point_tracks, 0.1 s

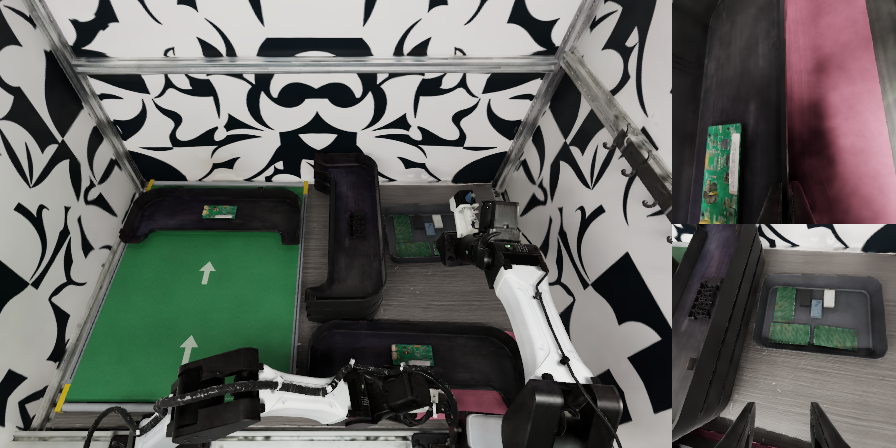R 247 43 844, -18 -6 98, 98 -7 18, 37. L 169 356 837, 57 16 81, -4 98 -17, 4. Camera 911, 1 -61 -79
0: (478.0, 250.9, 0.727)
1: (436.1, 244.7, 0.839)
2: (460.1, 242.7, 0.850)
10: (388.5, 398.1, 0.741)
11: (413.5, 392.8, 0.835)
12: (413.6, 381.3, 0.840)

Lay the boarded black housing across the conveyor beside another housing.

0: (478.0, 250.9, 0.727)
1: (436.3, 244.7, 0.839)
2: (460.0, 242.7, 0.849)
10: (388.6, 395.9, 0.725)
11: (415.4, 388.4, 0.820)
12: (415.4, 378.6, 0.823)
